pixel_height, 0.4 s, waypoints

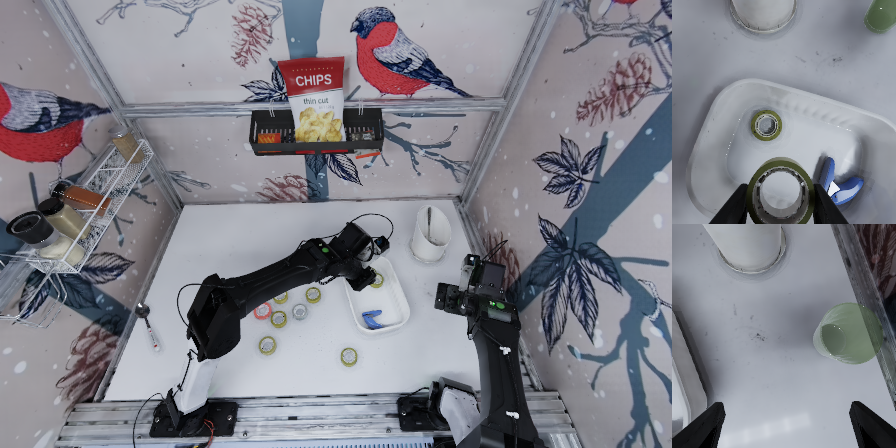R 319 743 362, 12 83 54, 97 1 -23, 85. L 83 749 440, 50 82 28, 50 -1 -86, 41. Camera 886, -1 77 64, 100 1 0

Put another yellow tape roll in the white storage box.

R458298143500500500500 L383288063503498497487
